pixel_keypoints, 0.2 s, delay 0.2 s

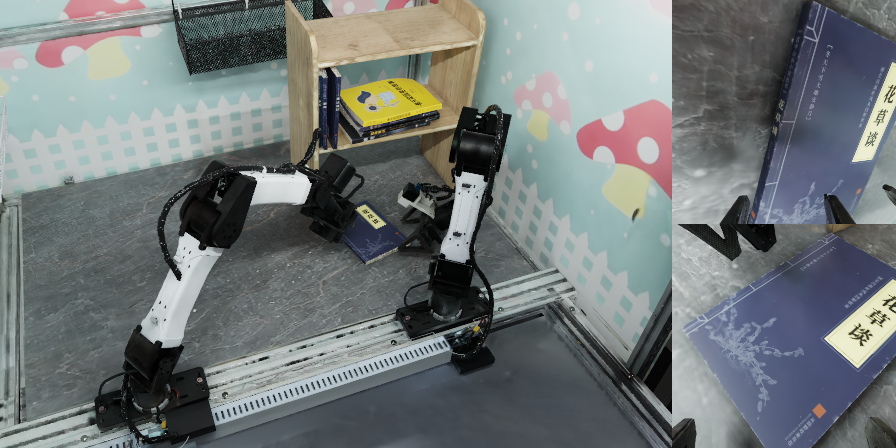R 164 22 1470, -81 37 45, 14 -63 76, 92. L 18 18 1452, 31 39 87, 57 -80 15, 38. Camera 1018, 1 -75 -66

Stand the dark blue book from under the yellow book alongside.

R614486500567537500570492500 L493485500518500500502534499
